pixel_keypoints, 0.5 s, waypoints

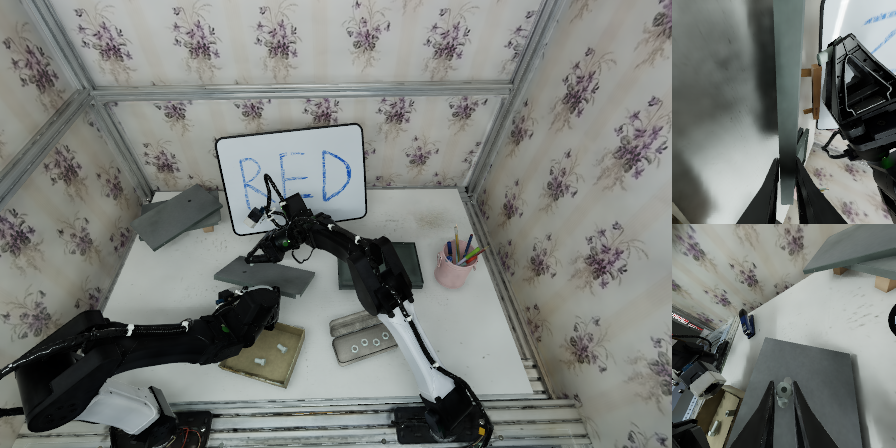R -231 90 922, -89 43 14, 0 -31 95, 15. L -155 175 873, 19 -28 94, 13 -94 -30, 13. Camera 863, 0 -65 -76

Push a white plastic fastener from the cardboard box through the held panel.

R447526501407555509409551494 L421639500440596502439607498
